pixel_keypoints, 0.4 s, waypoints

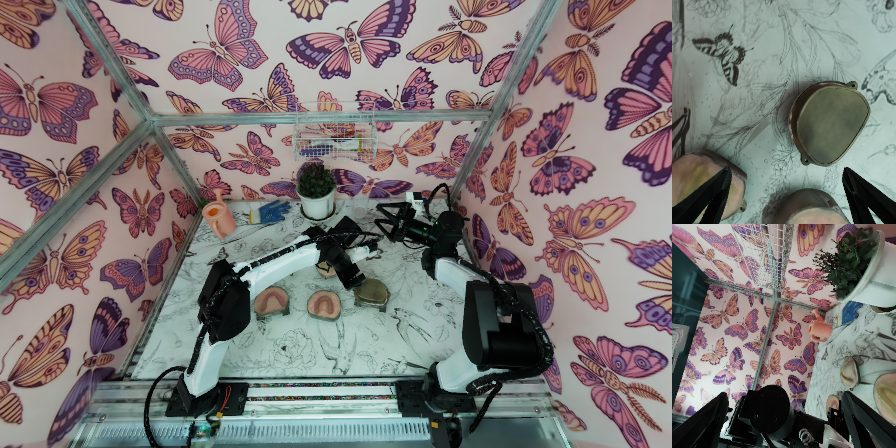R 128 -26 694, -88 -40 26, 7 43 90, 95. L 57 159 780, 42 50 76, 40 65 -65, 95. Camera 798, -1 -64 -77

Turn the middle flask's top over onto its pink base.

R583512500 L486546524510576557480552522
